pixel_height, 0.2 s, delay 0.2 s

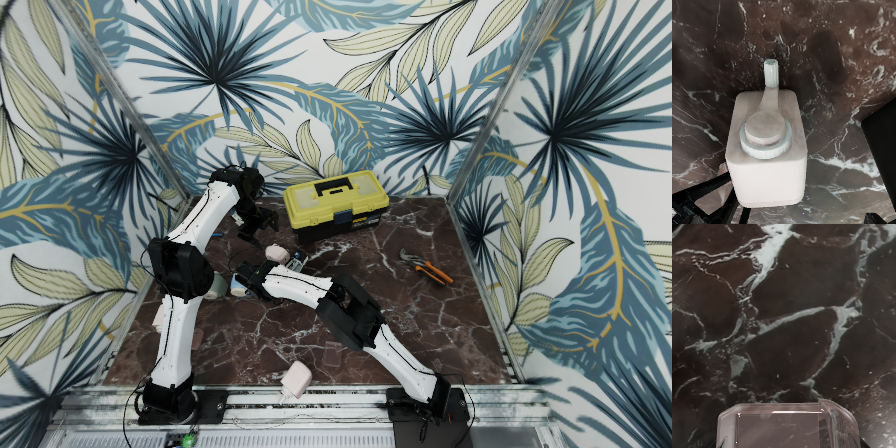R -121 777 372, 28 81 52, 86 3 -50, 58. L -213 677 478, 27 96 -8, 50 -7 86, 78. Camera 801, 1 78 62, 100 -1 0

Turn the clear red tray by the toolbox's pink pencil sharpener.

R298283022496499498518 L271243101499499501501
